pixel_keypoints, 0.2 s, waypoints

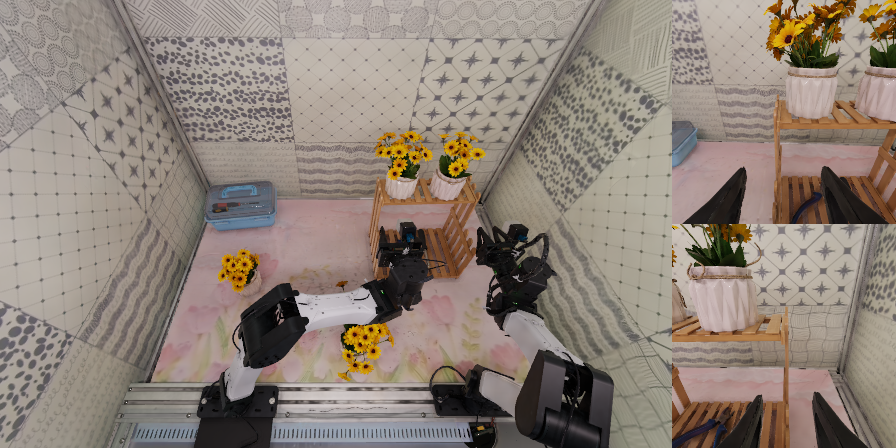R 425 22 786, -4 -79 61, 100 -3 3, 40. L 152 20 738, -5 -78 63, 100 -3 4, 60. Camera 884, 0 -63 -78

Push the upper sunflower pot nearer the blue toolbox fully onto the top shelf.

R668569509637515511661514512 L567572503572511503545513503
